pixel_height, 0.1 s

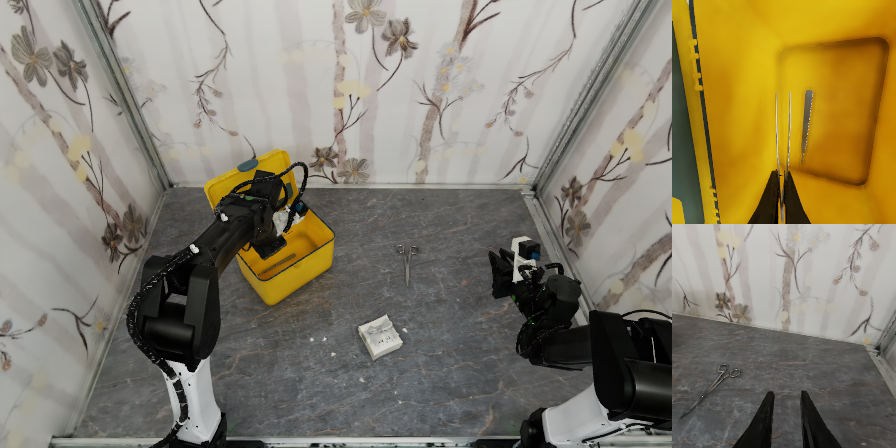R 379 732 524, -24 12 96, 97 -3 24, 22. L -156 761 578, -3 92 40, 61 33 -72, 5. Camera 879, 1 77 64, 100 -1 0

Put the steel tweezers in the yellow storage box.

R498256147500500500499 L270255071487498500495
